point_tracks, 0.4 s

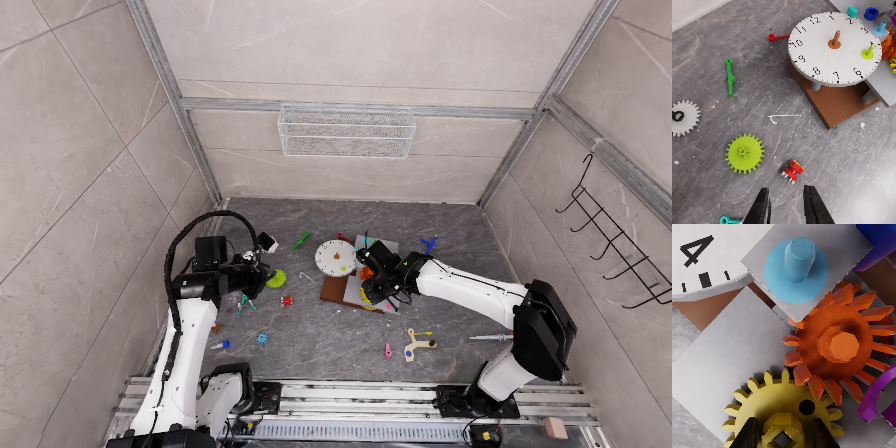R 110 199 813, -20 38 90, 85 -39 35, 33. L -177 126 715, 46 3 89, 75 52 -40, 21. Camera 849, 3 -65 -76
0: (387.7, 283.2, 0.704)
1: (365.5, 294.8, 0.803)
2: (379.9, 286.3, 0.822)
10: (232.3, 278.6, 0.609)
11: (273.9, 276.5, 0.707)
12: (263.7, 267.1, 0.724)

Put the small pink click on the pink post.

0: (387.8, 281.8, 0.699)
1: (365.7, 293.6, 0.799)
2: (379.8, 285.1, 0.817)
10: (254.5, 289.6, 0.614)
11: (295.2, 293.6, 0.704)
12: (281.9, 277.5, 0.731)
